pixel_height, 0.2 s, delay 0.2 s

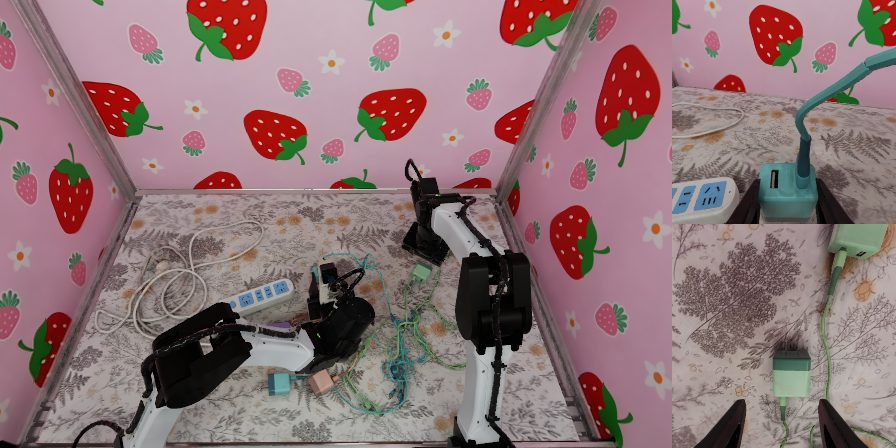R 222 803 576, 10 97 22, 84 3 -54, 55. L -29 763 487, -24 12 96, 97 0 24, 39. Camera 887, 0 76 65, 100 0 0

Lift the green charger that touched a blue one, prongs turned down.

R426259077497501497501 L315283110492482500461
